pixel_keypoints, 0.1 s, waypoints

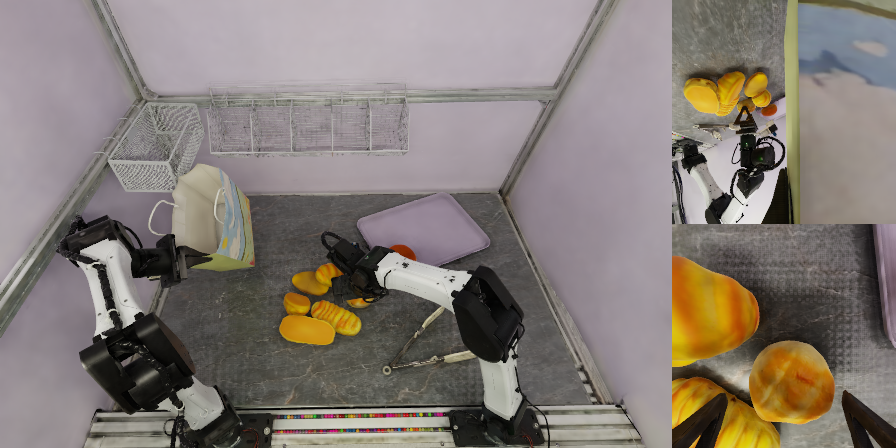R 60 188 921, -4 37 93, 99 -13 10, 96. L -299 79 752, 65 2 76, -25 -94 24, 2. Camera 881, 0 -64 -77

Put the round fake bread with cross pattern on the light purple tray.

R527592525503610523542600522 L313557500369547499370557501
